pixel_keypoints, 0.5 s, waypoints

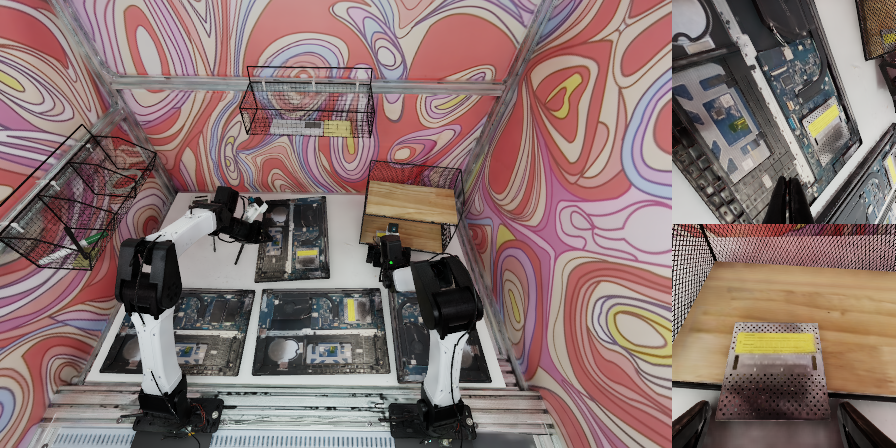R 176 88 1002, 8 -26 96, 99 9 -6, 93. L -219 48 945, 63 31 72, 76 -6 -64, 0. Camera 846, 1 -64 -77

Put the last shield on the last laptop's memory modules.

R554556502534534501569538501 L401505498435521498431521498
